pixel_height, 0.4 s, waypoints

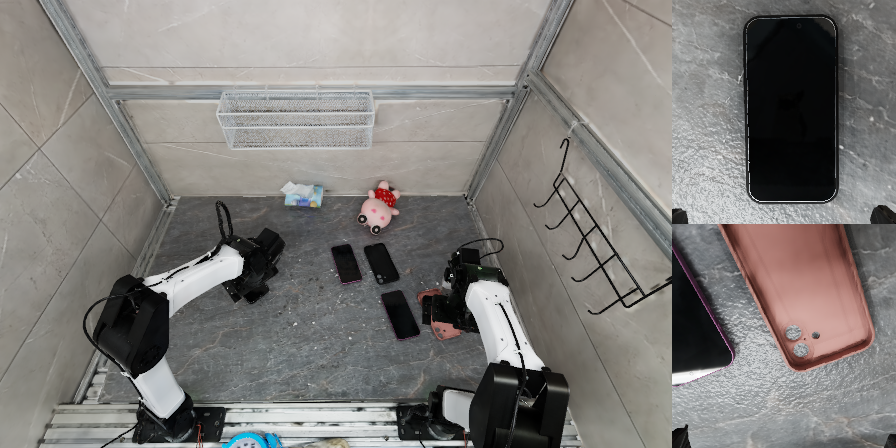R 282 787 324, 1 100 6, 99 0 -17, 90. L -245 802 451, -29 91 29, 74 2 68, 91. Camera 888, 0 77 64, 100 0 0

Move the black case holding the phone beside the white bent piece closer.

R446323101500500500501 L249281033500500500501
